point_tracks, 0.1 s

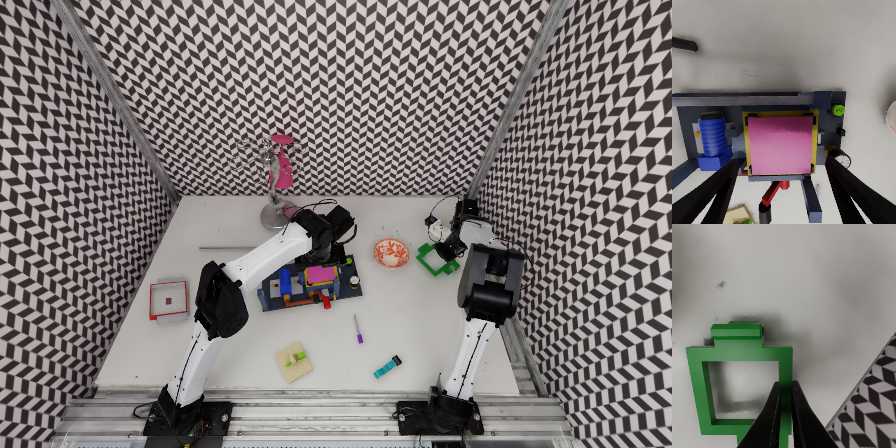R 361 94 1014, 4 36 93, 82 -55 18, 12. L -46 115 904, -3 41 91, 99 -14 10, 89. Camera 880, -1 -63 -77
0: (457.4, 241.3, 0.902)
1: (441.7, 255.3, 1.011)
2: (448.8, 249.9, 1.016)
10: (319.7, 249.5, 0.794)
11: (338.6, 260.2, 0.909)
12: (301.9, 265.9, 0.898)

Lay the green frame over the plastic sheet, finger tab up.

0: (461.1, 236.0, 0.882)
1: (446.3, 248.7, 0.993)
2: (451.0, 245.2, 0.997)
10: (319.7, 249.5, 0.794)
11: (338.5, 260.2, 0.909)
12: (301.9, 265.9, 0.898)
